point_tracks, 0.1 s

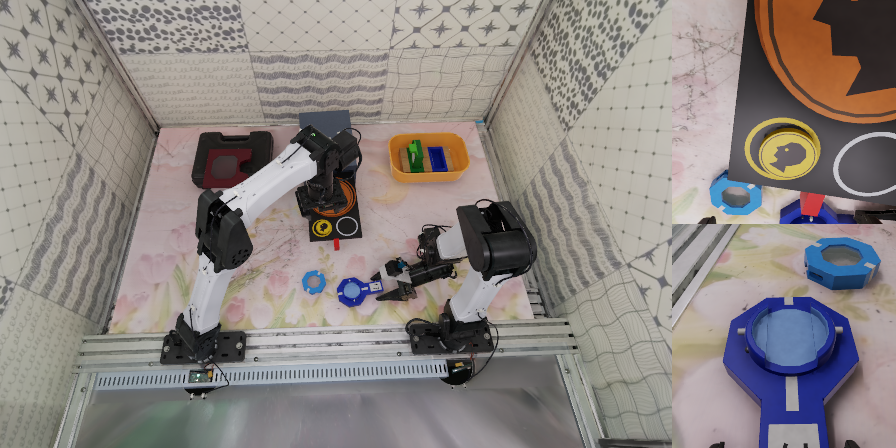R 114 171 968, -89 37 28, -20 -85 49, 50. L -35 -29 919, 0 49 87, 96 -25 14, 67. Camera 941, 0 -49 -87
0: (421.3, 272.8, 0.935)
1: (382.1, 300.2, 0.951)
2: (375.3, 275.9, 0.985)
10: (320.5, 184.8, 0.815)
11: (338.6, 208.3, 0.925)
12: (305.7, 216.6, 0.913)

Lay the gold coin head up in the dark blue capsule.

0: (421.1, 272.3, 0.936)
1: (381.9, 299.3, 0.954)
2: (375.2, 274.9, 0.987)
10: (320.5, 184.8, 0.815)
11: (338.5, 208.3, 0.925)
12: (305.8, 216.6, 0.913)
